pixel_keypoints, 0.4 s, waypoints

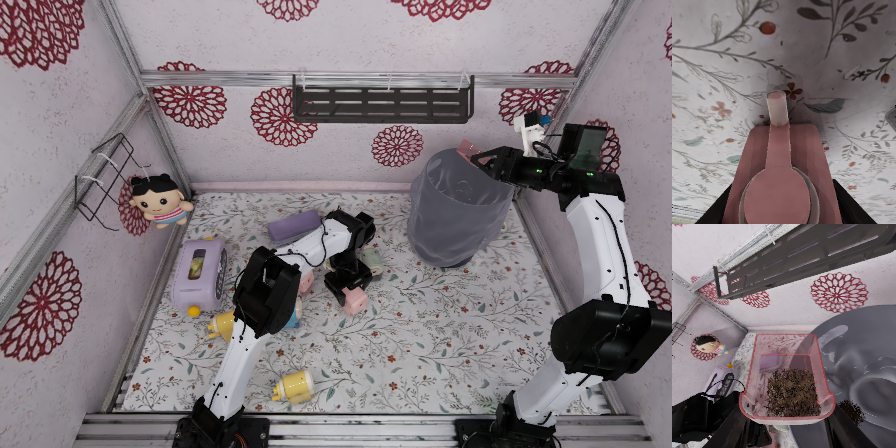R 325 -136 767, -63 -31 71, 73 7 68, 54. L 40 190 922, 13 78 61, 82 -43 38, 57. Camera 879, 0 -65 -76

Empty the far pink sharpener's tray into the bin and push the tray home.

R708416508644395502655406500 L510562509524600505504619509
